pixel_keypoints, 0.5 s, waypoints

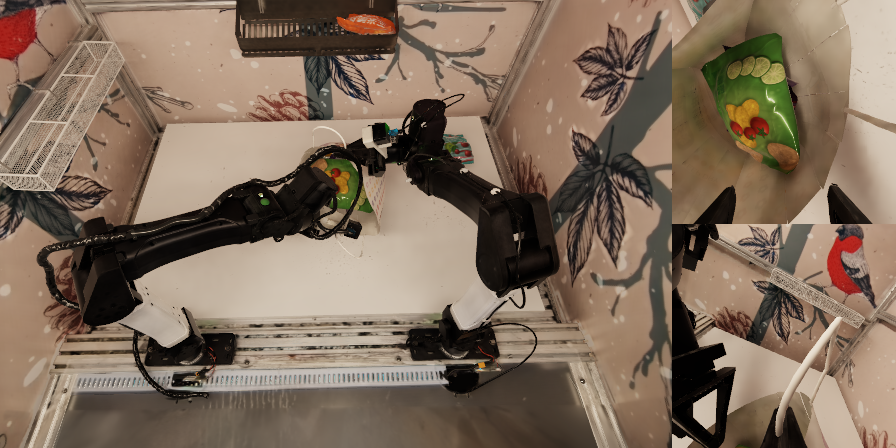R 8 -148 734, -100 8 -2, -8 -99 10, 2. L -36 -41 799, 27 -17 95, -34 90 26, 60. Camera 855, -2 -52 -85

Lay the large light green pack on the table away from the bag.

R559392514504403517503392518 L462487473475503477488450477
